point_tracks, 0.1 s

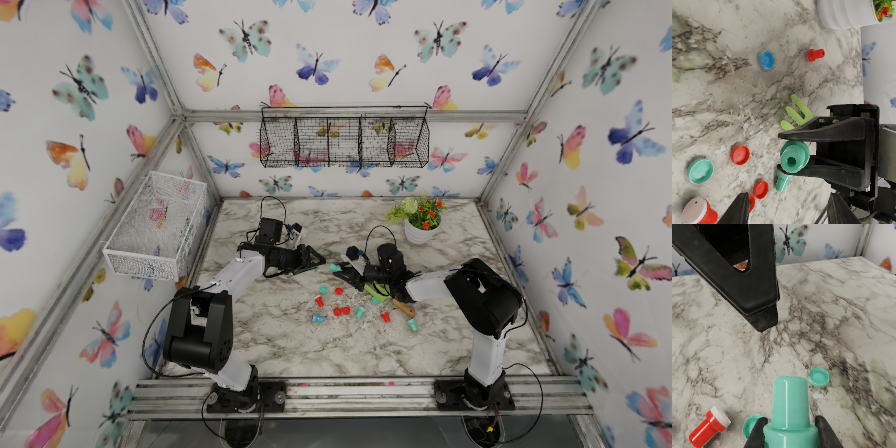R 8 148 896, -92 -2 39, 28 -73 63, 25. L -59 119 860, 77 20 61, 63 -38 -67, 47. Camera 887, 1 -64 -77
0: (375.3, 273.8, 0.849)
1: (336.6, 276.3, 0.882)
2: (340.5, 264.7, 0.910)
10: (282.0, 257.9, 0.787)
11: (323.4, 259.6, 0.837)
12: (310.6, 266.0, 0.883)

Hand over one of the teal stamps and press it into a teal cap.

0: (374.0, 276.5, 0.854)
1: (334.8, 275.6, 0.876)
2: (337.5, 266.4, 0.897)
10: (282.0, 257.9, 0.787)
11: (323.3, 259.7, 0.838)
12: (310.7, 265.9, 0.882)
